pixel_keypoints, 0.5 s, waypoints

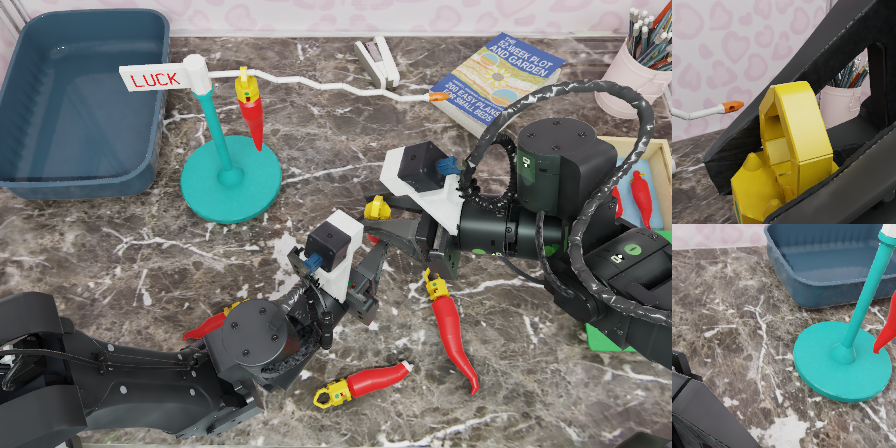R 39 -12 548, -90 -10 43, 27 -90 35, 25. L 45 5 582, 61 -74 28, 79 53 -32, 27. Camera 716, 0 -46 -89

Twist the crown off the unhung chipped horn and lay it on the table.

R657482522538517509538490496 L452611510552529484540508472
